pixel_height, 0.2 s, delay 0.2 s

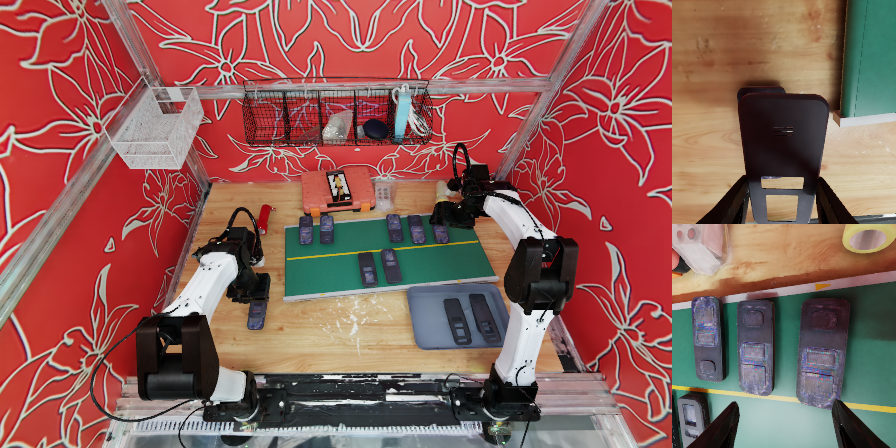R 317 757 582, -28 90 33, 96 29 3, 68. L -232 783 345, 7 100 2, 100 -7 -2, 47. Camera 864, -2 79 61, 100 2 0

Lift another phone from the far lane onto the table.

R444225085497502479501 L254305062495499507456
